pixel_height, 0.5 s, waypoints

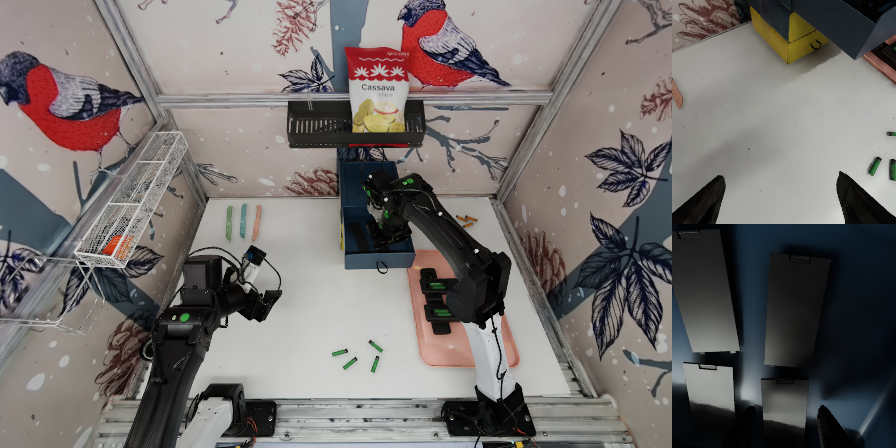R 127 701 511, -5 99 15, 95 0 32, 45. L -176 663 360, 44 65 62, 82 0 -57, 80. Camera 880, -1 77 64, 100 1 0

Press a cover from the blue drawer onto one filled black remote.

R382244172503500501501 L264286217500500500501
